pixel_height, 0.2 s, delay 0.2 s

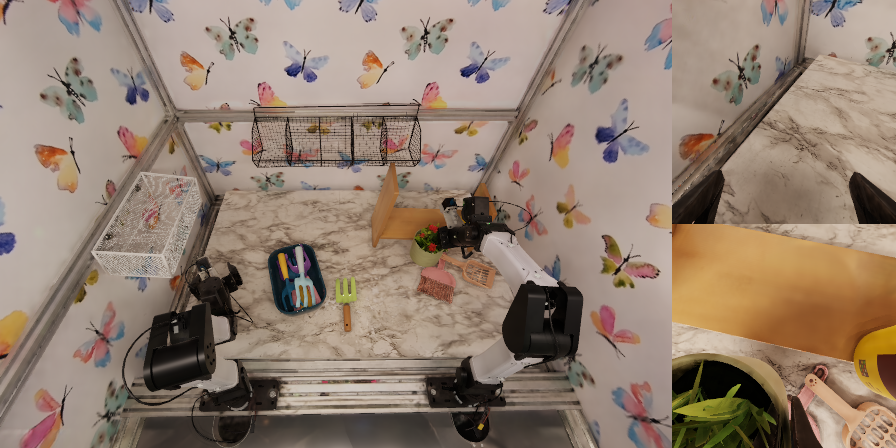R 349 744 530, -12 83 55, 98 1 19, 9. L -381 801 430, -44 30 85, 88 -2 47, 93. Camera 902, 0 79 62, 100 0 0

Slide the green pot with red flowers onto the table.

R439241195517500502491 L215272101500500500500
